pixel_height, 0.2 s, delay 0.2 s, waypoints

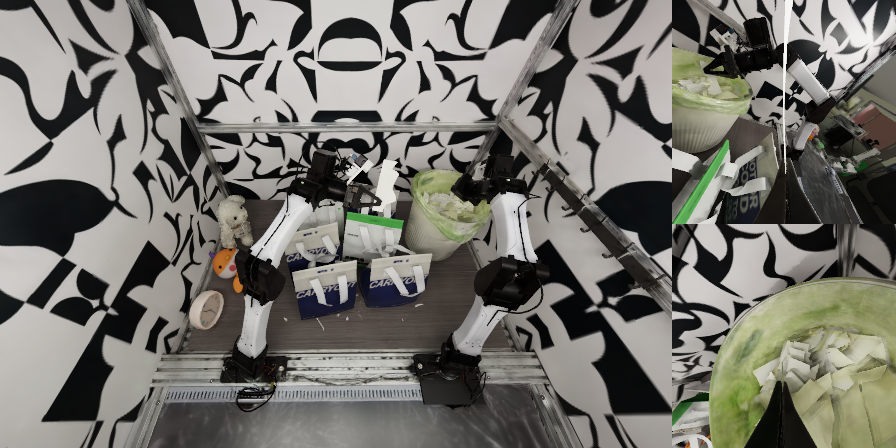R 435 582 632, -13 68 72, 81 49 -32, 0. L 122 485 473, 96 11 -27, -16 -57 -80, 0. Camera 893, 1 78 63, 100 -1 0

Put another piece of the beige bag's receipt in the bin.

R455190310500499501499 L377203405499499500499
